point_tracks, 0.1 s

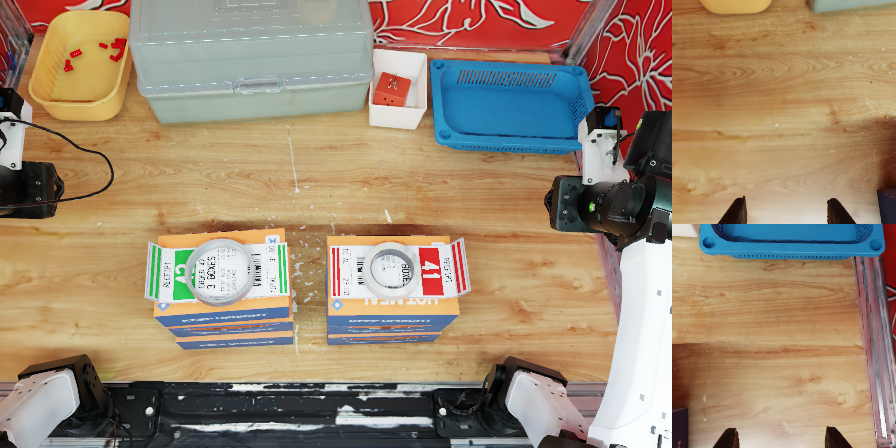R 310 -31 722, 1 -11 99, 100 4 -1, 42. L -386 -48 705, -4 -10 99, 100 3 5, 40. Camera 852, 5 -47 -88
0: (613.6, 207.9, 0.603)
1: (545.7, 199.9, 0.722)
2: (592.0, 201.9, 0.722)
10: (-16.0, 190.9, 0.586)
11: (63.1, 188.0, 0.706)
12: (15.7, 186.4, 0.704)

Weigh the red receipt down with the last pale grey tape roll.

0: (612.5, 205.9, 0.615)
1: (546.0, 199.4, 0.735)
2: (591.9, 203.2, 0.735)
10: (-16.1, 190.9, 0.586)
11: (62.9, 188.0, 0.706)
12: (15.6, 186.4, 0.704)
